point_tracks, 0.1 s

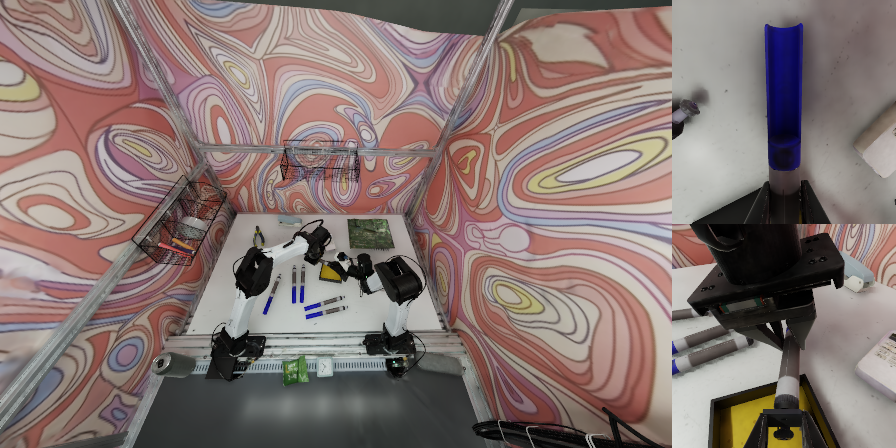R -15 205 946, -86 -14 48, 44 -67 60, 24. L -102 179 992, 2 43 90, 49 -79 37, 18. Camera 921, 3 -66 -75
0: (355.0, 271.7, 0.888)
1: (330.9, 268.9, 0.933)
2: (334.9, 261.9, 0.959)
10: (313.8, 251.3, 0.884)
11: (318.5, 255.2, 0.999)
12: (314.6, 261.5, 0.985)

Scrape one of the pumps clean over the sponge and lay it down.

0: (353.3, 270.5, 0.895)
1: (331.0, 266.1, 0.951)
2: (332.9, 263.1, 0.963)
10: (309.8, 248.7, 0.885)
11: (310.1, 252.3, 1.000)
12: (308.2, 255.6, 0.992)
